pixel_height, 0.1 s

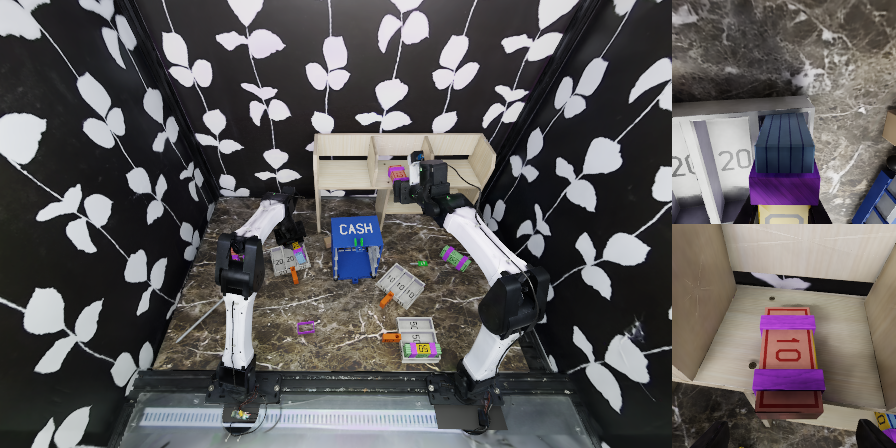R 230 592 653, -14 49 86, 99 0 16, 79. L -138 815 576, 15 99 7, 94 -17 30, 26. Camera 883, 1 77 64, 100 -1 0

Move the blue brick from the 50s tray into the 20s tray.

R407186291500500500501 L296246066497498500484
